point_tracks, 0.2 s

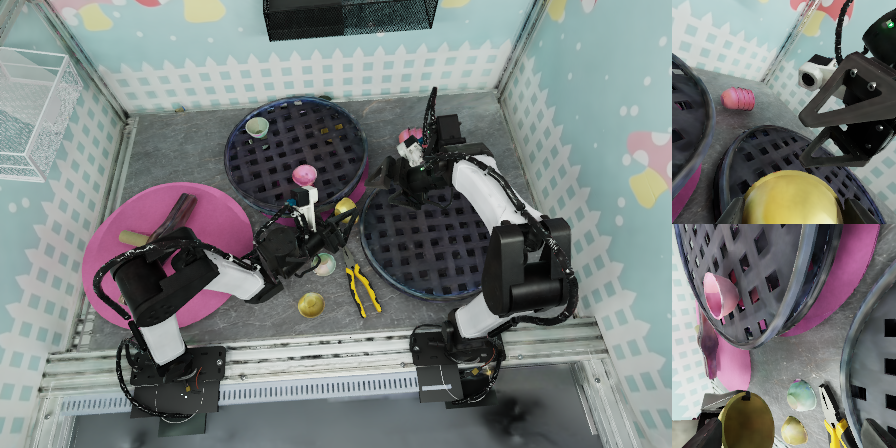R 102 -75 874, -70 17 69, 69 41 60, 80. L 19 -29 857, 71 -63 32, 60 28 -75, 55. Camera 899, -2 -46 -89
0: (428.1, 176.9, 0.791)
1: (367.3, 179.8, 0.844)
2: (395.1, 200.7, 0.904)
10: (304.4, 246.3, 0.818)
11: (355.3, 215.4, 0.829)
12: (334.4, 206.5, 0.885)

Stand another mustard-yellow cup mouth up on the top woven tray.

0: (432.2, 183.4, 0.803)
1: (368.6, 175.0, 0.823)
2: (385.7, 213.3, 0.885)
10: (303.6, 247.2, 0.820)
11: (352.9, 215.7, 0.834)
12: (334.9, 208.0, 0.882)
